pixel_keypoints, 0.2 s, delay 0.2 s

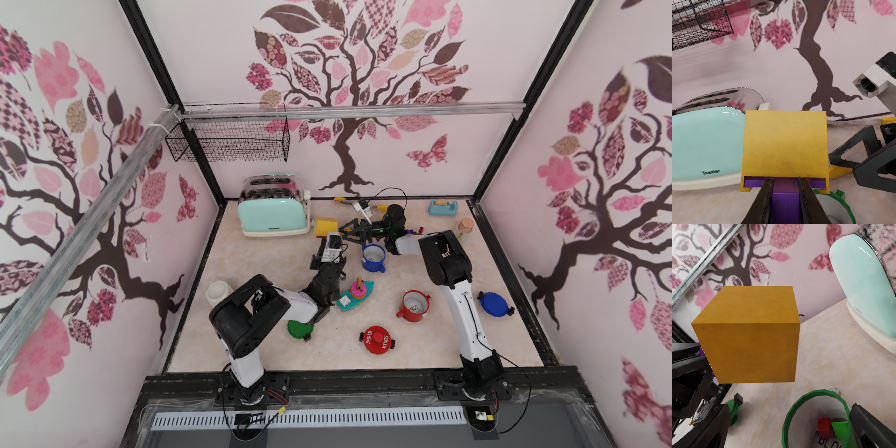R 30 32 955, -99 12 -12, -14 -24 96, 84. L -31 57 867, -8 -76 65, 97 9 23, 15. Camera 879, -1 -65 -76

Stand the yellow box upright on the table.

R541507497511521491505508502 L479563478475524498470520494
